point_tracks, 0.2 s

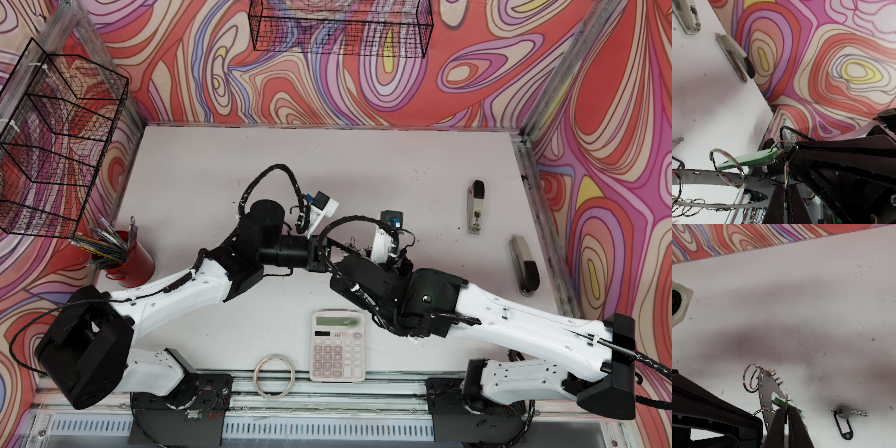R 65 55 768, -12 -39 91, 98 11 17, 2. L 32 62 778, 98 10 18, 18 -6 -98, 2. Camera 932, 1 -50 -87
0: (385.5, 287.7, 0.658)
1: (365.2, 253.0, 0.766)
2: (376.5, 254.2, 0.769)
10: (289.6, 251.4, 0.757)
11: (354.4, 257.1, 0.767)
12: (351.9, 256.8, 0.788)

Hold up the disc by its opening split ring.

0: (384.7, 288.5, 0.658)
1: (363.7, 255.0, 0.767)
2: (374.0, 256.0, 0.771)
10: (289.0, 252.0, 0.769)
11: (352.9, 260.0, 0.771)
12: (351.5, 258.3, 0.791)
